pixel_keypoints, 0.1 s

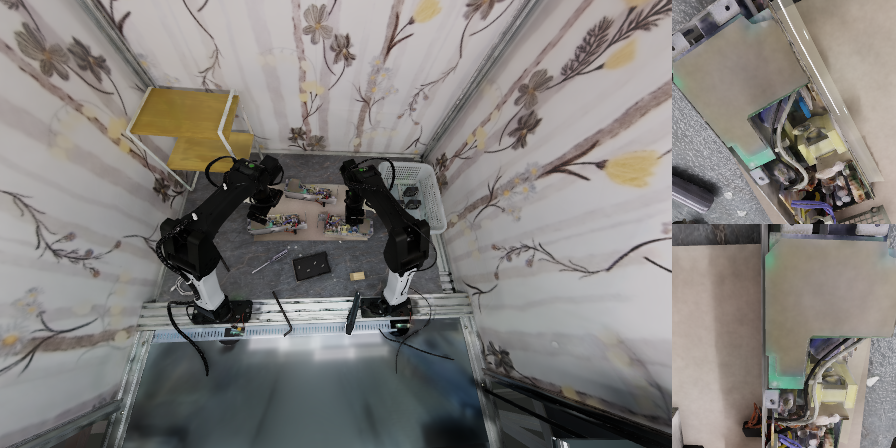R 66 -43 830, -5 40 91, -1 91 -40, 95. L -254 -44 786, -9 41 91, 35 -84 41, 95. Camera 856, 8 -38 -92

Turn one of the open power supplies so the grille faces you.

R518469514514472512514510513 L427458500439464500429503501
